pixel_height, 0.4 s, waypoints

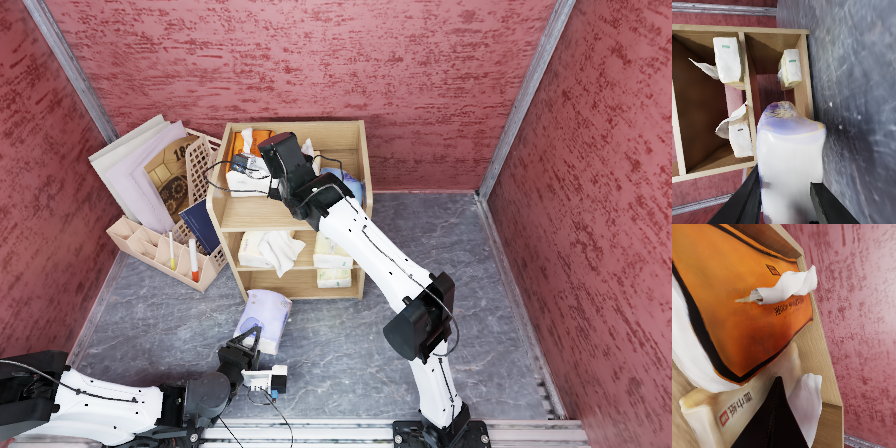R -109 528 600, -23 43 87, 31 -82 49, 0. L -180 781 322, 38 20 90, -9 98 -18, 36. Camera 905, 0 77 64, 100 0 0

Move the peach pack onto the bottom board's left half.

R280191367495494485500 L257337124500500500495
